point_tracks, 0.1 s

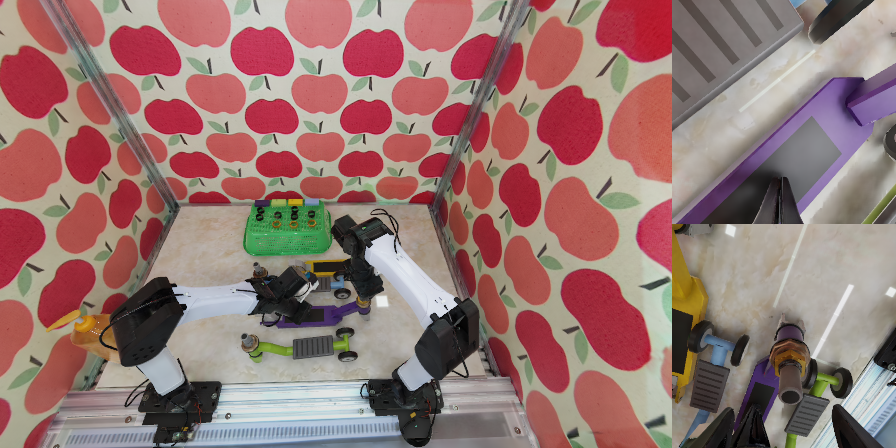R 73 175 766, 7 62 78, 41 70 -59, 65. L -94 283 873, 42 47 78, 77 27 -58, 0. Camera 879, 2 -66 -75
0: (362.7, 265.5, 0.672)
1: (355.5, 274.7, 0.791)
2: (369.9, 300.3, 0.741)
10: (285.0, 304.1, 0.779)
11: (308.6, 314.8, 0.867)
12: (304.1, 311.9, 0.878)

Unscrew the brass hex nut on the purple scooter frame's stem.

0: (362.4, 269.2, 0.685)
1: (356.3, 278.8, 0.803)
2: (370.3, 304.2, 0.750)
10: (284.3, 307.0, 0.787)
11: (306.3, 318.3, 0.875)
12: (301.8, 315.3, 0.886)
